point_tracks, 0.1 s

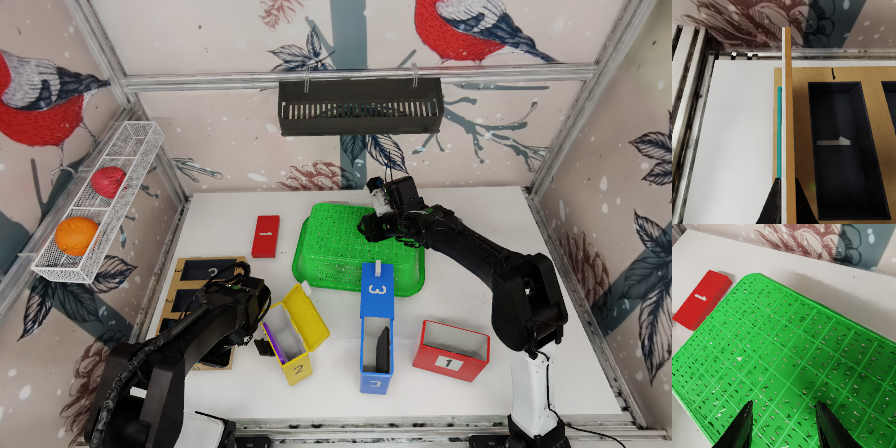R 84 4 958, -46 4 89, 85 -25 46, 42. L -303 282 820, -67 48 57, -1 -77 64, 5. Camera 894, -3 -63 -78
0: (396.4, 223.6, 0.852)
1: (358.4, 228.5, 0.944)
2: (377.8, 222.4, 0.972)
10: (226.0, 334.2, 0.751)
11: (200.4, 345.7, 0.827)
12: (197.9, 356.7, 0.812)

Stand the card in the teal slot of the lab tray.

0: (431.3, 224.3, 0.837)
1: (389.2, 229.1, 0.931)
2: (410.8, 224.4, 0.960)
10: (226.1, 334.9, 0.752)
11: (201.1, 341.0, 0.835)
12: (196.5, 362.9, 0.804)
